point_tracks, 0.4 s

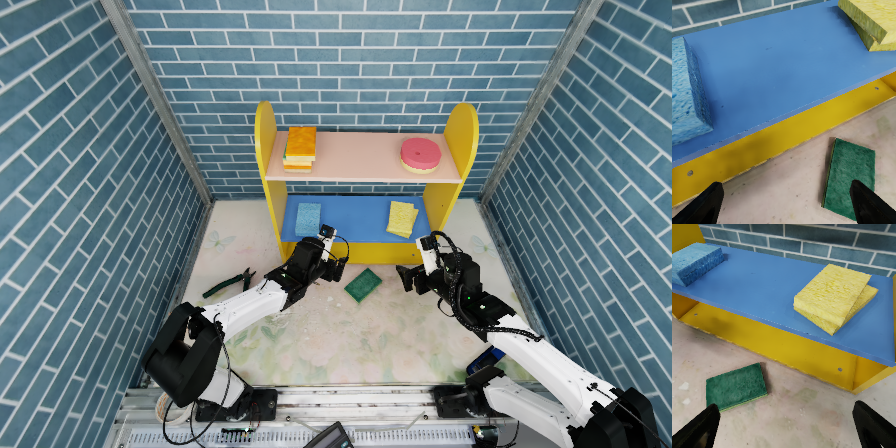R 217 108 811, -37 -32 87, 91 -32 26, 93. L -19 92 872, 38 -23 90, 89 34 -29, 90. Camera 894, 0 -63 -77
0: (443.7, 284.5, 0.706)
1: (396.5, 270.1, 0.796)
2: (430.7, 255.7, 0.826)
10: (311.6, 269.6, 0.764)
11: (346.4, 261.8, 0.856)
12: (313.7, 248.1, 0.888)

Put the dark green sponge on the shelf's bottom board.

0: (443.7, 284.6, 0.706)
1: (396.5, 270.1, 0.796)
2: (430.7, 255.7, 0.826)
10: (317.9, 288.8, 0.776)
11: (357.0, 283.7, 0.850)
12: (328.2, 263.2, 0.895)
